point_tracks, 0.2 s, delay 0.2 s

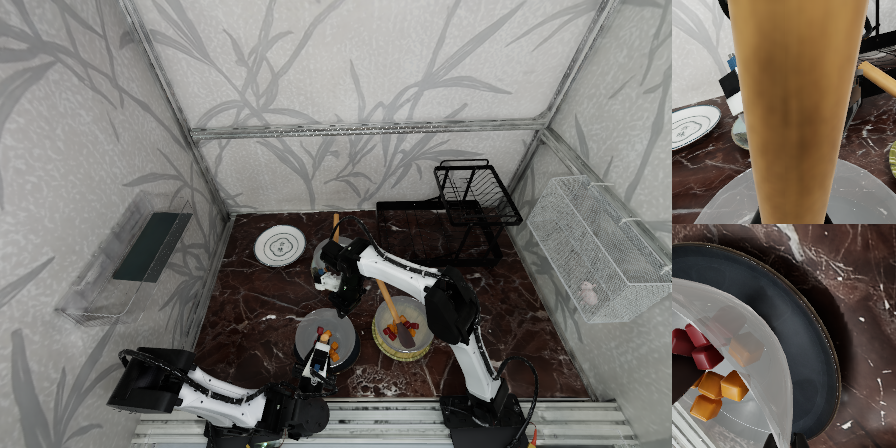R 18 262 855, -19 82 53, 60 -34 73, 6. L -33 301 740, 25 -69 68, 96 28 -6, 17. Camera 904, -4 -66 -75
0: (350.8, 284.4, 0.791)
1: (339.4, 316.2, 0.846)
2: (344.6, 311.1, 0.865)
10: (308.4, 394.4, 0.659)
11: (330.0, 345.1, 0.739)
12: (316.1, 340.7, 0.741)

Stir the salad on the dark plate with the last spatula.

0: (350.8, 284.4, 0.791)
1: (339.9, 315.8, 0.847)
2: (344.2, 311.7, 0.863)
10: (314.7, 382.5, 0.678)
11: (325.5, 332.9, 0.761)
12: (318.0, 332.2, 0.763)
